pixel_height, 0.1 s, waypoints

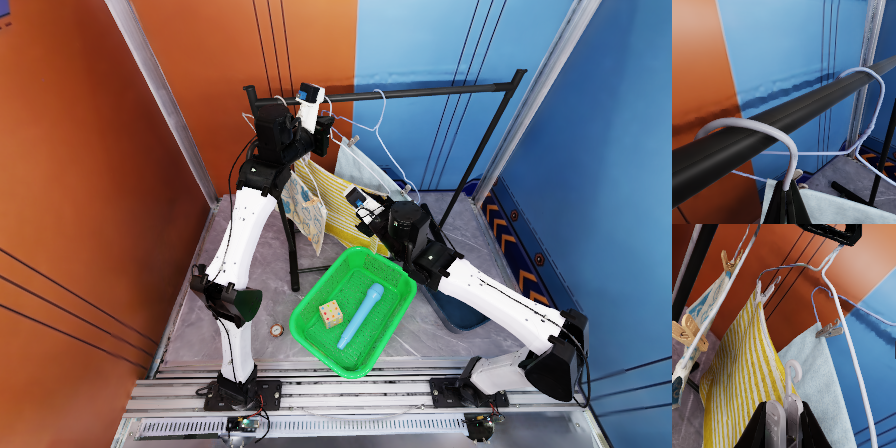R 60 483 494, -44 6 90, 71 -59 38, 21. L -17 353 622, 59 0 81, 80 6 -59, 3. Camera 877, 0 77 64, 100 0 0

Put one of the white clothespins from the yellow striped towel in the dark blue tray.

R379206394486515510490 L329122519502498506497
